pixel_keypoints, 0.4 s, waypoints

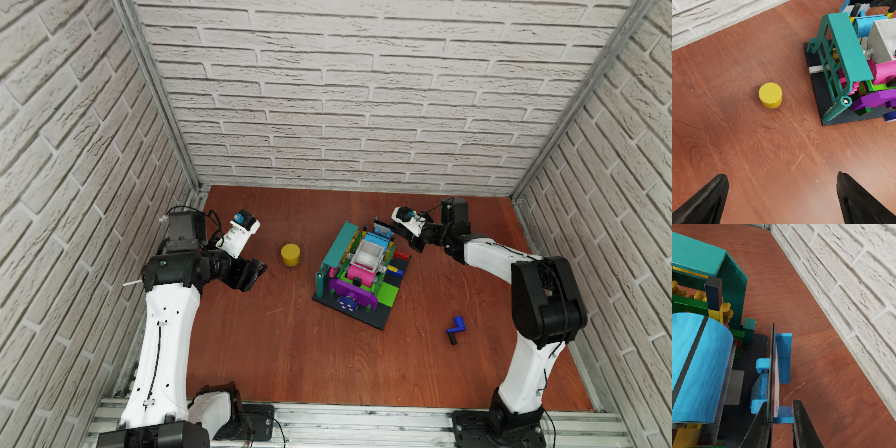R 175 11 978, -73 -14 67, 41 -87 26, 17. L -196 80 757, 35 1 94, 84 45 -32, 78. Camera 905, 4 -61 -79

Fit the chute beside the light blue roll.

R597516505559511507561501502 L376563499431571499396537501
